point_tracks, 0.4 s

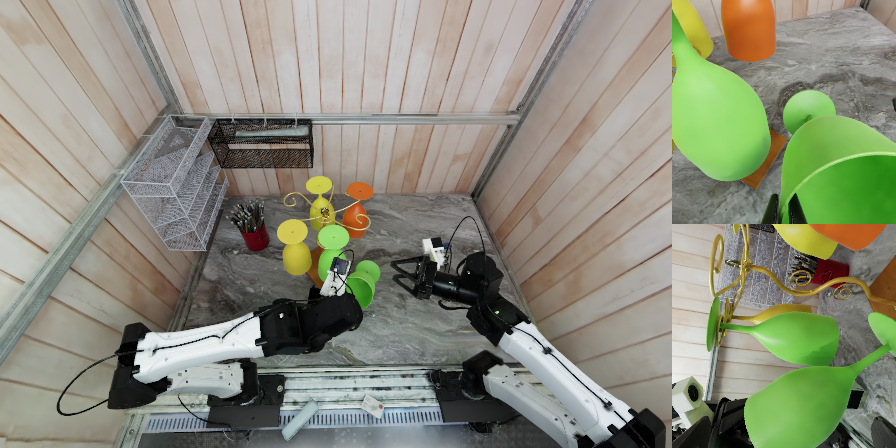R 153 120 686, -90 -21 38, 23 50 83, 91. L 14 157 675, 32 -28 91, 93 28 -25, 4. Camera 882, 0 -63 -78
0: (447.7, 286.1, 0.641)
1: (396.0, 263.5, 0.640)
2: (398.1, 279.3, 0.732)
10: (323.9, 315.8, 0.566)
11: (346.1, 289.2, 0.672)
12: (336.9, 286.0, 0.678)

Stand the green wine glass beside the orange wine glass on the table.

0: (439.8, 293.1, 0.644)
1: (387.7, 270.1, 0.650)
2: (395.8, 277.8, 0.748)
10: (294.4, 314.3, 0.541)
11: (319.3, 299.0, 0.654)
12: (311.8, 295.7, 0.659)
